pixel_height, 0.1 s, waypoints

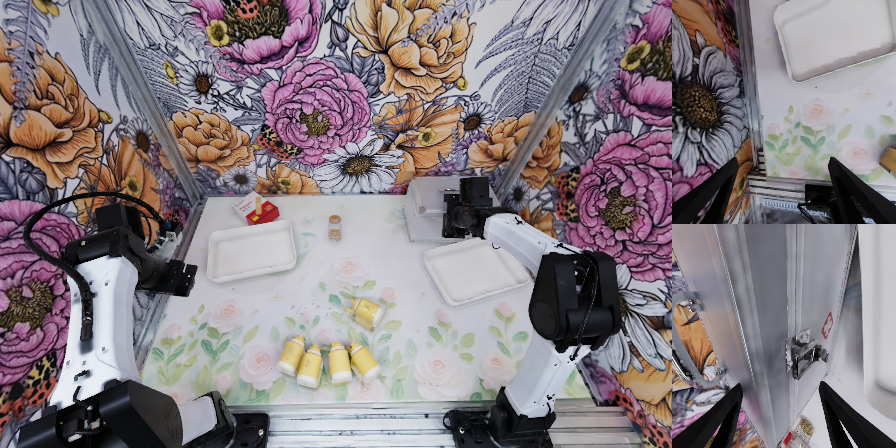R 339 655 589, 1 71 70, -2 70 -71, 77. L -372 579 319, -14 94 31, 98 17 -6, 93. Camera 798, 0 76 65, 100 0 0

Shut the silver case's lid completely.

R443218131507499500499 L169282219499499500501
